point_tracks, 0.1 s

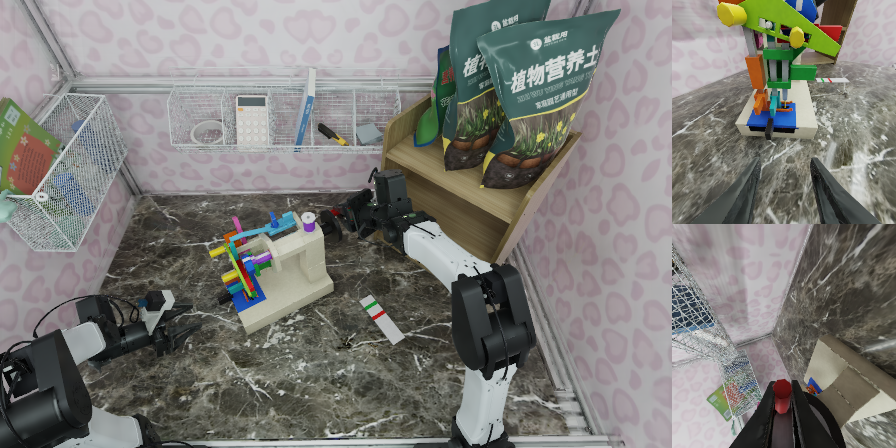R 8 -32 916, -65 -13 75, 26 89 38, 16. L -322 207 855, 80 -21 57, 55 63 -54, 49. Camera 879, -1 -64 -77
0: (375.9, 216.8, 0.826)
1: (337.5, 203.9, 0.909)
2: (341.4, 217.5, 0.923)
10: (132.9, 336.8, 0.787)
11: (197.4, 328.6, 0.837)
12: (186.6, 304.9, 0.874)

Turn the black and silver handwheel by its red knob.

0: (378.4, 211.8, 0.802)
1: (338.9, 199.5, 0.885)
2: (341.9, 210.7, 0.897)
10: (132.9, 336.8, 0.787)
11: (197.4, 328.7, 0.837)
12: (186.5, 304.8, 0.874)
